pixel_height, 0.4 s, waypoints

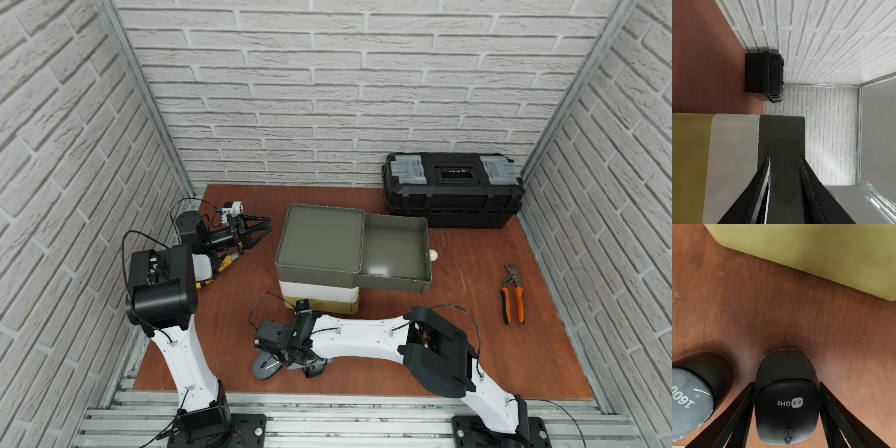R -53 855 296, 3 95 31, 98 -8 17, 59. L -180 696 571, 91 1 42, -1 -100 3, 30. Camera 880, 1 77 64, 100 -1 0

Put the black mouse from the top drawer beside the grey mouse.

R312353021500500498481 L266225185500500500499
